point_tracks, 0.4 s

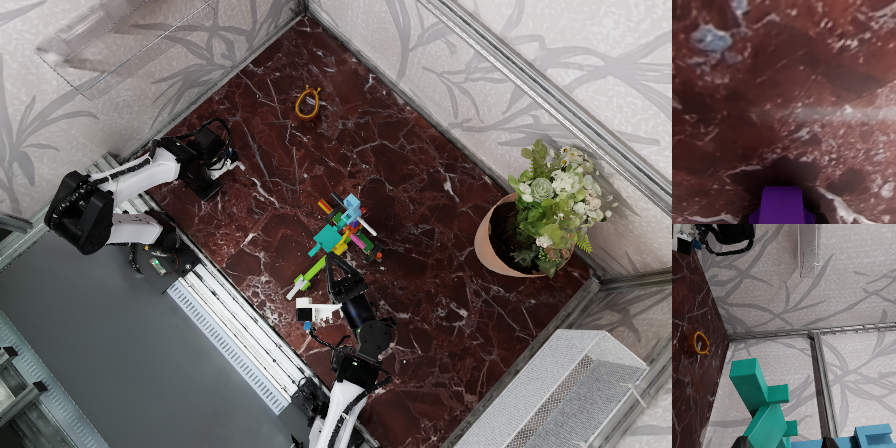R -10 72 893, -46 -87 20, 9 -27 -96, 32. L -344 -93 1198, -1 22 97, 70 69 -15, 26. Camera 1166, 0 -21 -98
0: (359.0, 313.4, 0.869)
1: (330.2, 262.1, 0.918)
2: (332.3, 257.1, 0.868)
10: (196.4, 175.1, 1.081)
11: (215.0, 195.5, 1.195)
12: (203.9, 184.0, 1.201)

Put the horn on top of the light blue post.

10: (195.6, 172.3, 1.054)
11: (211.8, 189.8, 1.170)
12: (206.8, 184.7, 1.173)
